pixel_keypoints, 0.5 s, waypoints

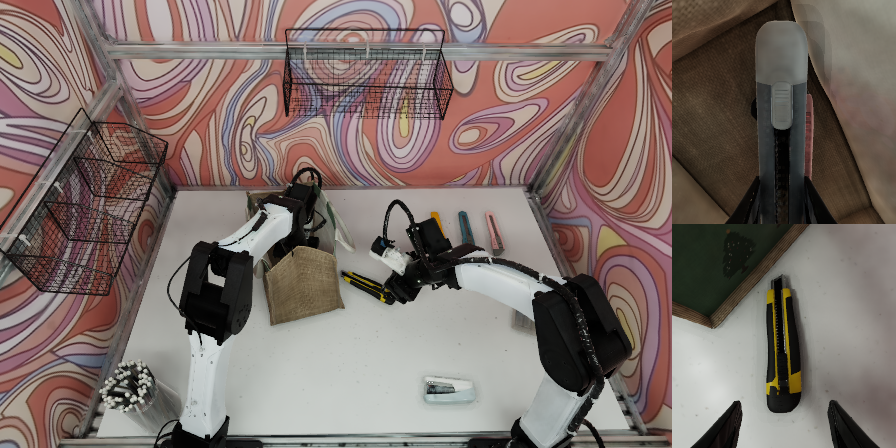R 133 141 930, -45 31 84, 56 -64 53, 63. L -89 99 989, 7 52 85, 98 11 -15, 28. Camera 888, 0 -63 -77

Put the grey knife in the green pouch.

R586572500545608498564568502 L458526496469562498461561493
